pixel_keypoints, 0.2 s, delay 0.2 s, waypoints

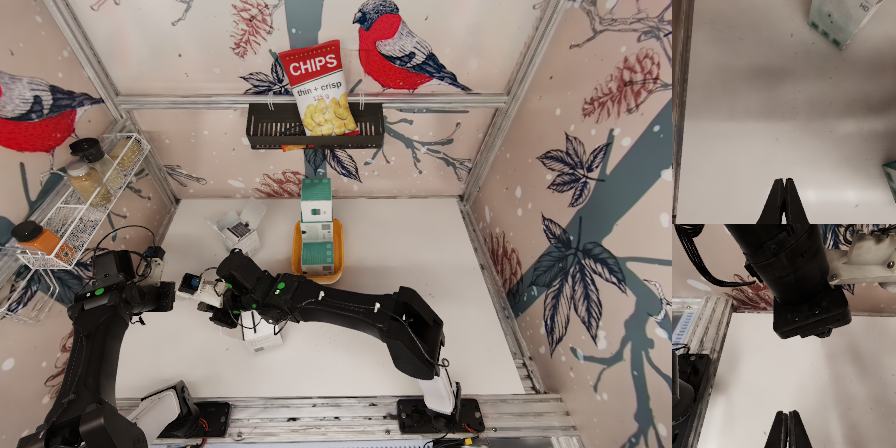R -300 187 690, -87 26 43, 5 -81 59, 0. L -425 179 779, -1 15 99, 100 -1 1, 0. Camera 874, 0 -64 -76

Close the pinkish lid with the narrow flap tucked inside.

R415620544377639542379628541 L307612501339604501331605501
